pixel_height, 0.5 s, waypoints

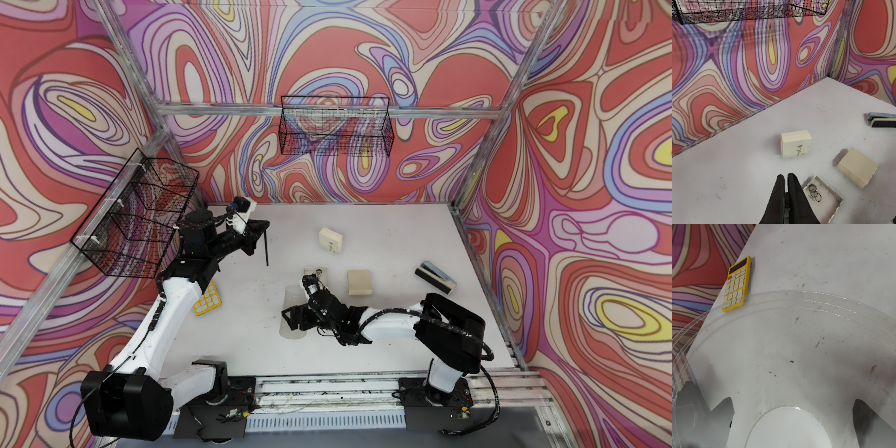R -107 819 345, -73 55 39, 68 55 48, 84. L -187 592 497, 63 26 73, 76 -2 -65, 5. Camera 911, 2 76 65, 100 -2 0

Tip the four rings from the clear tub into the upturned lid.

R291313120578494494493 L265225319500500500496
